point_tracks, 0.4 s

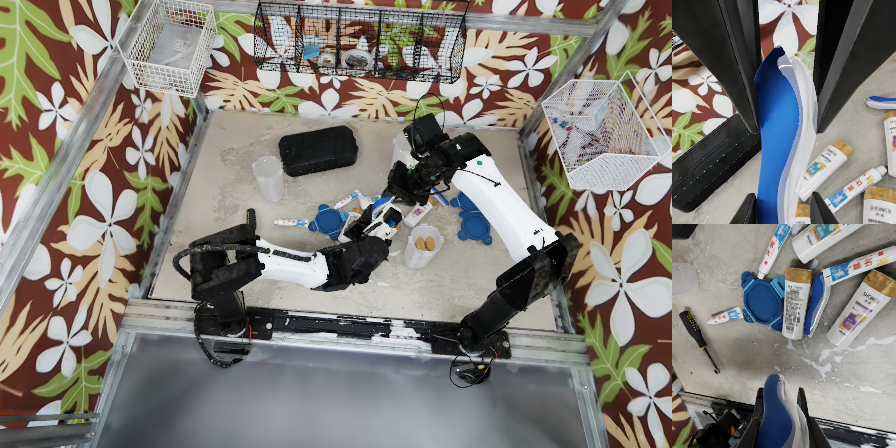R 129 -66 846, -44 28 85, 83 49 27, 27. L 97 -30 876, 28 -76 59, 83 50 25, 30. Camera 944, 2 -47 -88
0: (421.7, 176.7, 0.743)
1: (381.8, 191.6, 0.839)
2: (397.0, 201.4, 0.852)
10: (363.6, 250.7, 0.806)
11: (382.6, 217.1, 0.883)
12: (366.6, 207.0, 0.870)

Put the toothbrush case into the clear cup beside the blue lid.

0: (421.6, 176.3, 0.744)
1: (382.3, 191.8, 0.840)
2: (396.1, 200.7, 0.852)
10: (362.4, 252.9, 0.805)
11: (383.1, 220.5, 0.885)
12: (362.7, 207.6, 0.868)
